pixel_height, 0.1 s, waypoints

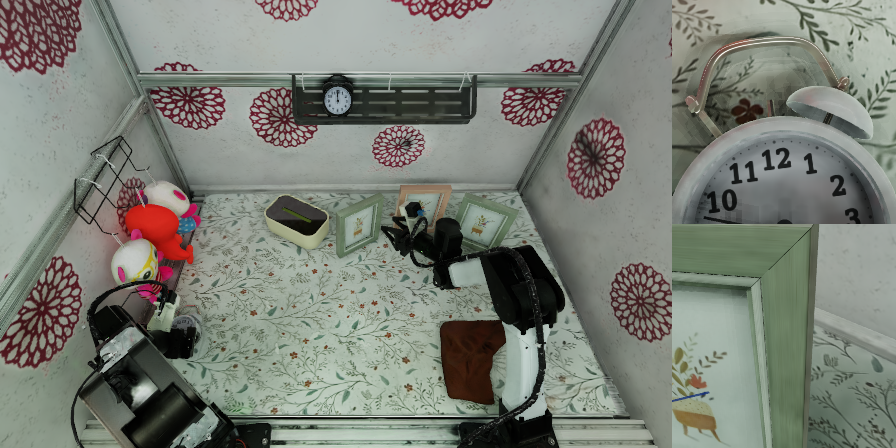R 152 771 641, -69 15 71, 72 3 70, 44. L -398 846 348, 6 85 52, 100 -1 -10, 91. Camera 886, 0 77 64, 100 1 0

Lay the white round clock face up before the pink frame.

R399227132498499496501 L182333028503499500501
